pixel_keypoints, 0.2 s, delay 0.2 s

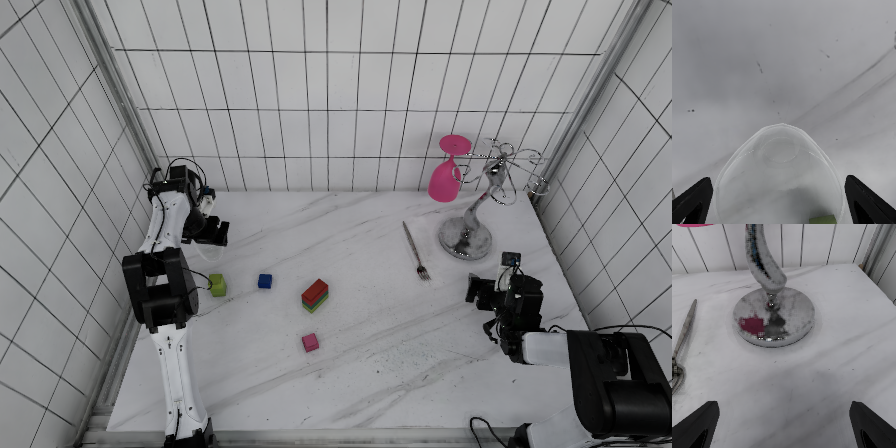R 380 136 966, 6 -40 91, 100 9 -3, 94. L -343 46 1047, 2 46 89, 100 7 -6, 92. Camera 897, 1 -65 -76

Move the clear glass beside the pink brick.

R670626500 L358495508395529507352524506
